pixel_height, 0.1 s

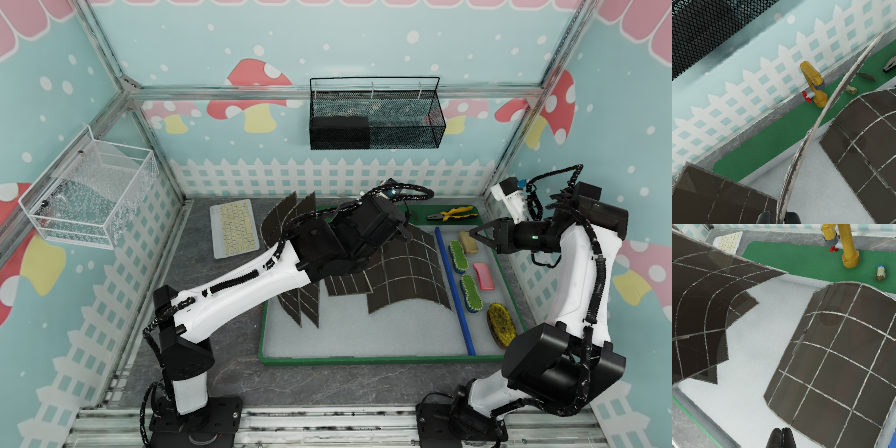R 316 549 433, -63 59 51, 78 43 47, 0. L 63 509 448, 17 45 88, 81 44 -39, 4. Camera 878, 1 77 64, 100 -2 0

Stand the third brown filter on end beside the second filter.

R476233330500500500500 L344215361482484484496
